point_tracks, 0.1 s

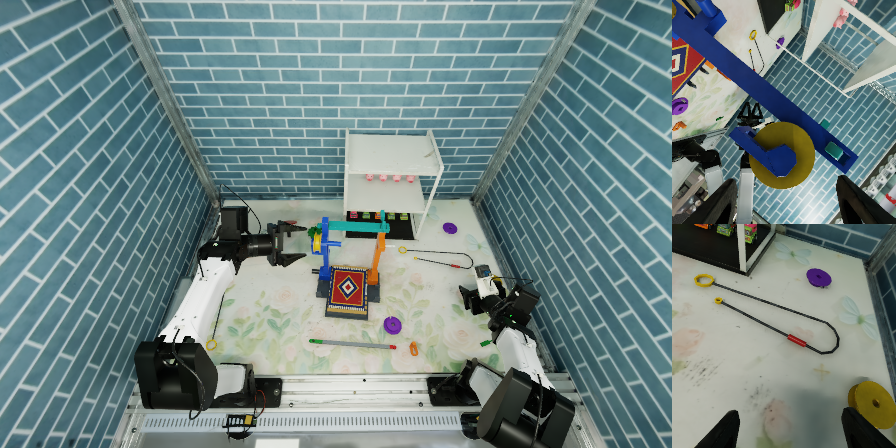R 432 195 873, -8 -32 94, 96 -29 -2, 71. L -92 49 750, 89 -4 44, 5 -98 -19, 70. Camera 892, 0 -63 -78
0: (496.3, 308.8, 0.760)
1: (458.7, 289.7, 0.874)
2: (486.5, 281.4, 0.872)
10: (256.9, 245.2, 0.697)
11: (302.5, 225.8, 0.742)
12: (301.6, 258.0, 0.759)

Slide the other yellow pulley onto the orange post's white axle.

0: (502.8, 309.3, 0.772)
1: (466.4, 288.5, 0.887)
2: (495.0, 284.0, 0.883)
10: (257.0, 245.3, 0.697)
11: (302.6, 225.8, 0.742)
12: (301.6, 258.1, 0.759)
